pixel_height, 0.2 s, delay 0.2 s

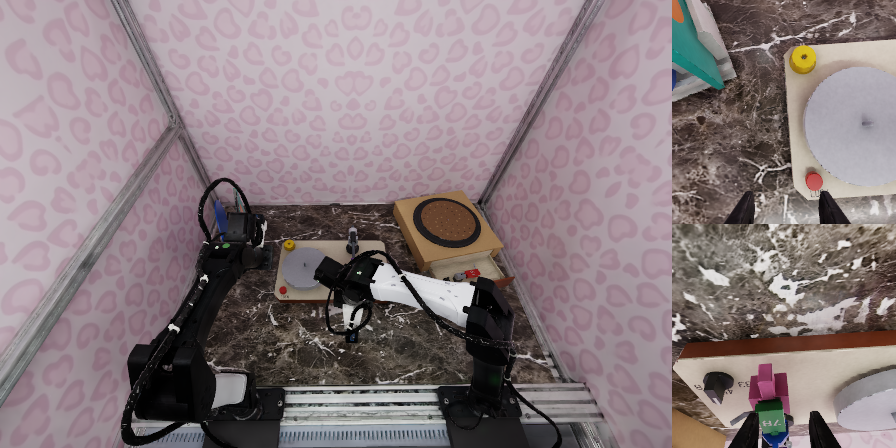R 38 759 356, -1 95 31, -100 -3 5, 30. L -222 692 458, 5 84 53, 100 -1 -8, 39. Camera 888, -1 76 65, 100 1 0

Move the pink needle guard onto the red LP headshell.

R353299124501500497499 L263257196500500500499
